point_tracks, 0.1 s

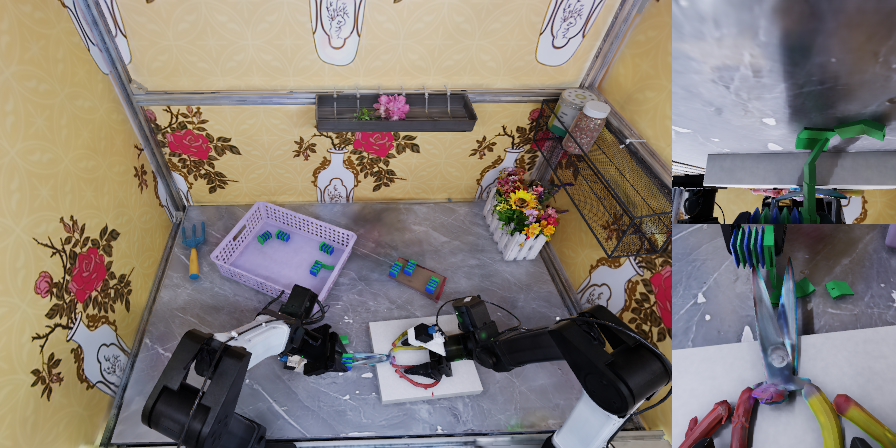R 171 312 888, -87 31 39, 3 -74 67, 65. L 16 316 866, 69 51 52, 5 -74 67, 31. Camera 910, 0 -67 -74
0: (459.1, 347.0, 0.842)
1: (410.2, 374.7, 0.860)
2: (406.8, 339.5, 0.917)
10: (304.8, 343.3, 0.804)
11: (343.3, 350.9, 0.883)
12: (342.5, 372.9, 0.849)

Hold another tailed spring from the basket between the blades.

0: (459.0, 346.9, 0.842)
1: (410.2, 374.6, 0.860)
2: (406.8, 339.6, 0.917)
10: (304.5, 343.6, 0.803)
11: (343.1, 352.1, 0.881)
12: (342.3, 372.2, 0.849)
